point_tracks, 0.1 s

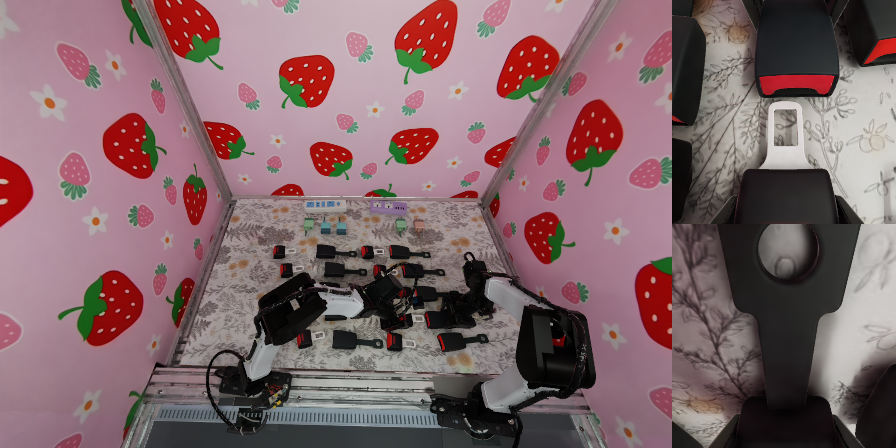R 354 308 880, -29 63 72, 1 75 -66, 47. L 219 307 885, 69 46 56, 0 77 -64, 53. Camera 903, -1 -63 -78
0: (469.4, 303.6, 0.793)
1: (442.7, 309.2, 0.902)
2: (448.4, 329.6, 0.858)
10: (381.4, 307.5, 0.818)
11: (405.3, 329.5, 0.862)
12: (401.6, 307.4, 0.909)

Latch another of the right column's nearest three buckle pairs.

0: (470.1, 303.2, 0.794)
1: (443.9, 309.7, 0.900)
2: (448.2, 326.3, 0.865)
10: (380.2, 309.2, 0.820)
11: (403.9, 329.0, 0.867)
12: (400.9, 310.8, 0.905)
